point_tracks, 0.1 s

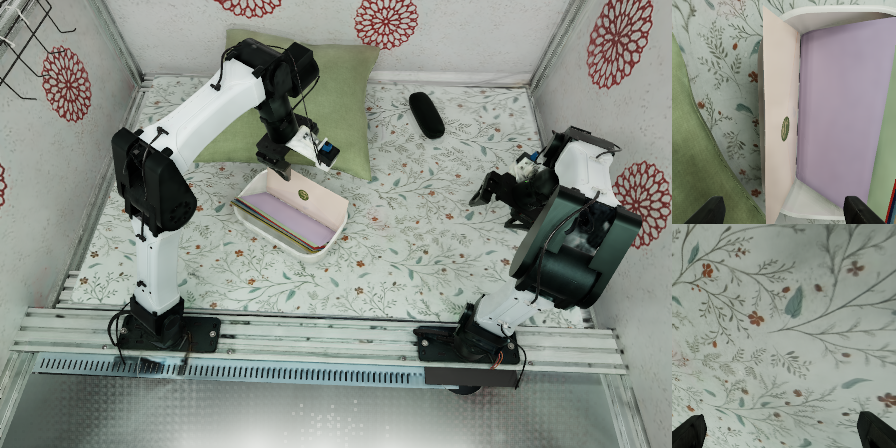R 332 -24 852, -34 32 89, 86 48 16, 93. L -82 -125 823, 16 52 84, -54 76 -36, 66. Camera 839, 0 -49 -87
0: (536.9, 190.4, 0.746)
1: (471.1, 199.4, 0.843)
2: (513.7, 225.5, 0.861)
10: (279.3, 119.6, 0.722)
11: (283.4, 177.8, 0.807)
12: (307.8, 148.2, 0.839)

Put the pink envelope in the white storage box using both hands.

0: (536.7, 190.4, 0.746)
1: (470.8, 199.4, 0.843)
2: (513.7, 225.6, 0.861)
10: (269.0, 116.4, 0.689)
11: (271.9, 178.5, 0.779)
12: (303.3, 137.5, 0.811)
